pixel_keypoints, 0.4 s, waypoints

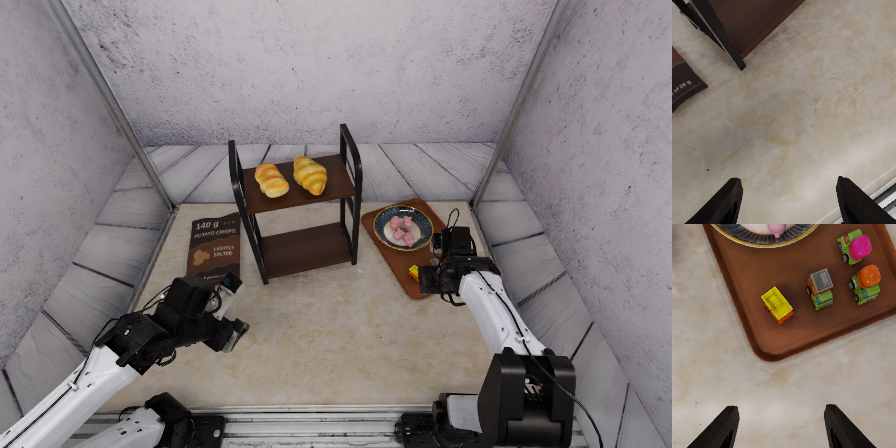R 259 155 851, 0 27 96, 100 -1 0, 60. L -239 224 749, 31 17 93, 85 38 -35, 66. Camera 886, -1 -66 -75

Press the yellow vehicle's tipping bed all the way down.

R611577504580583505613583505 L361654500412659499383629502
